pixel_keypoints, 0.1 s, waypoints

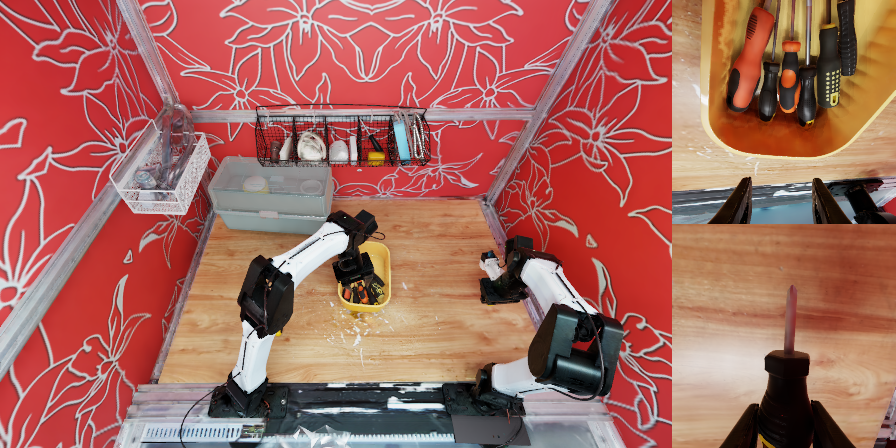R 458 224 871, 1 55 83, 100 -6 3, 33. L 65 179 854, 23 74 64, 95 -31 1, 42. Camera 892, 0 -65 -76

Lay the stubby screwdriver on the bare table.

R677601508653620510659619510 L523549515540586508520597505
